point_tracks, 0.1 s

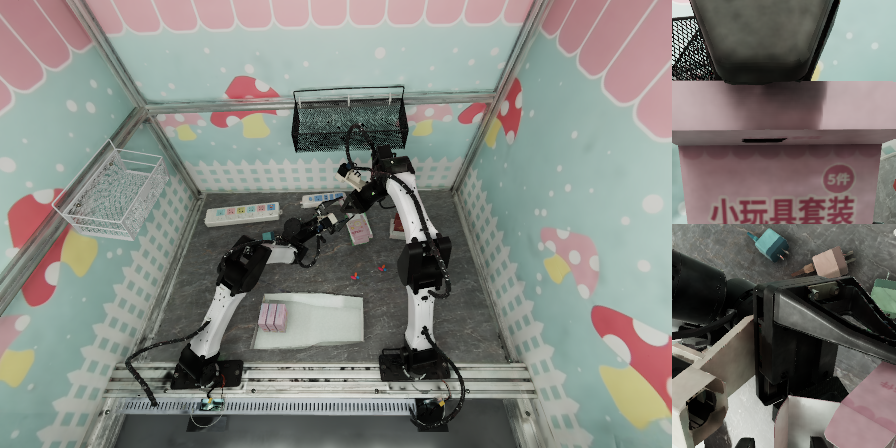R 32 -52 879, -67 36 65, 47 -47 75, 23. L 30 -56 952, 85 -53 -8, 53 84 13, 65. Camera 922, -2 -60 -80
0: (375.2, 190.7, 0.801)
1: (343.2, 210.4, 0.863)
2: (349.3, 204.6, 0.895)
10: (315.2, 226.2, 0.961)
11: (351.3, 218.1, 0.957)
12: (338.2, 197.1, 0.946)

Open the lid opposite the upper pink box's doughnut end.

0: (376.7, 190.5, 0.796)
1: (344.5, 210.5, 0.858)
2: (350.8, 204.7, 0.891)
10: (315.2, 226.2, 0.961)
11: (351.0, 217.6, 0.957)
12: (338.5, 197.6, 0.947)
